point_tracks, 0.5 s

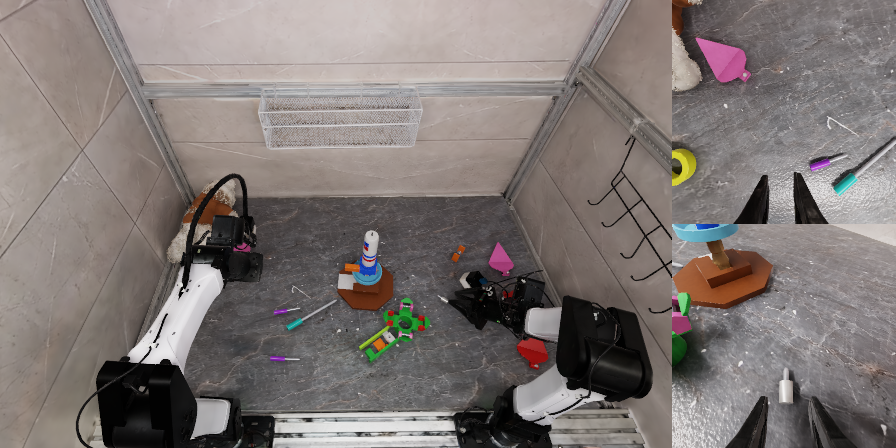R 336 208 934, -65 -12 75, 66 -58 48, 30. L -219 110 846, 3 18 98, 100 9 -5, 18. Camera 897, 0 -64 -77
0: (500.5, 312.5, 0.844)
1: (452.1, 305.1, 0.922)
2: (461.0, 292.6, 0.946)
10: (233.3, 265.1, 0.728)
11: (256.5, 268.4, 0.845)
12: (241.8, 267.1, 0.847)

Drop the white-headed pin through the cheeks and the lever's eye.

0: (495.7, 313.4, 0.857)
1: (448.5, 306.2, 0.935)
2: (457.4, 293.9, 0.960)
10: (233.2, 265.1, 0.728)
11: (256.7, 268.4, 0.845)
12: (241.7, 267.0, 0.847)
